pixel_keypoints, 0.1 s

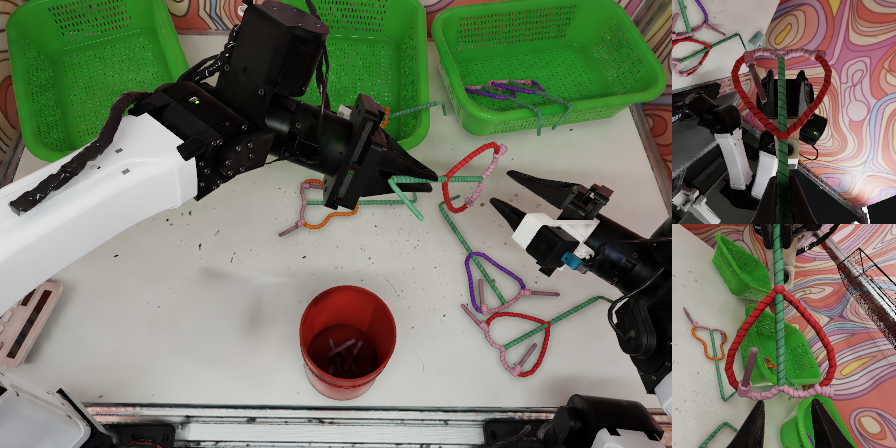R 201 -37 547, -74 -55 39, 37 -81 -45, 33. L 87 -46 482, 93 30 22, 37 -81 -45, 7. Camera 690, 3 -45 -89

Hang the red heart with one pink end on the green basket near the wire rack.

R787563475669506481696441484 L472371505587414511577442507
